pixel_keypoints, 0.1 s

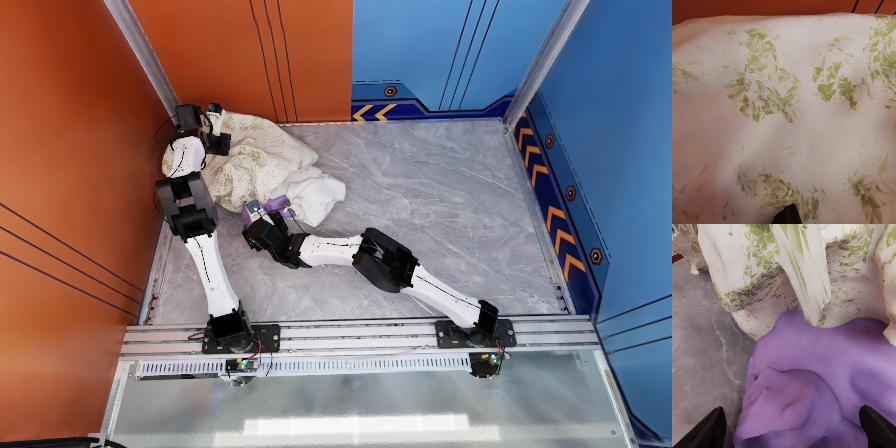R -234 -7 1065, -50 -43 75, 82 -51 25, 77. L -359 -262 1141, 17 -22 96, 98 18 -13, 0. Camera 955, -2 -48 -88

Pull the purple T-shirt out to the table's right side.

R438523508411508508436486506 L372378495393380496387379496
